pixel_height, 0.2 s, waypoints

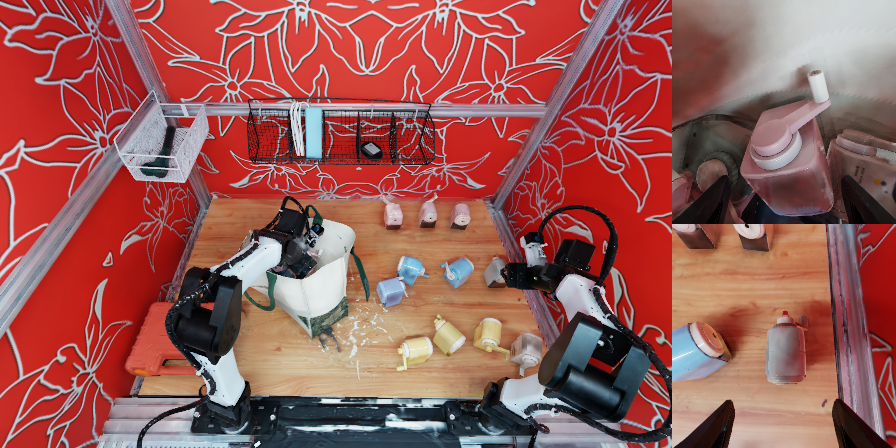R 516 750 470, -1 78 63, 100 1 0, 70. L -108 788 537, 11 90 42, 72 22 -66, 78. Camera 880, 0 76 65, 100 0 0

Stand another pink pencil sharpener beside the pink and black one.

R517273130500500500501 L300263082497501500499
